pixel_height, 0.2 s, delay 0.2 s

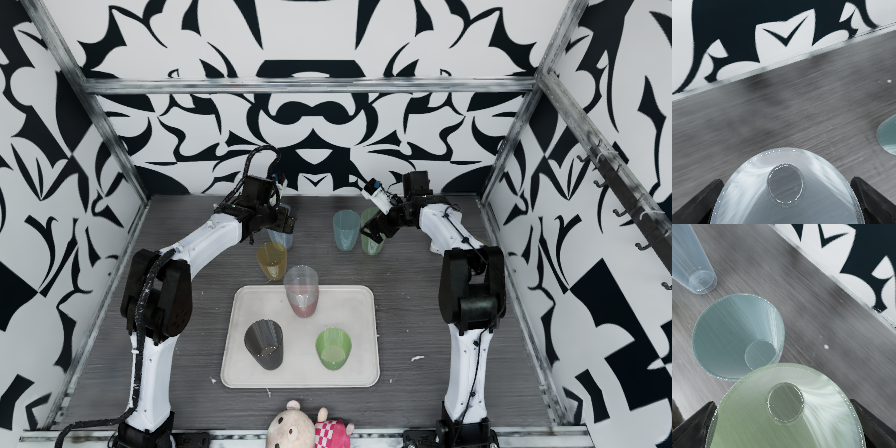R 115 790 648, -55 72 43, 62 0 79, 89. L -150 788 668, 24 71 67, 94 0 -34, 89. Camera 919, 1 78 63, 100 -1 0

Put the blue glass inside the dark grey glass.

R375220128500501500501 L279215128499500500501
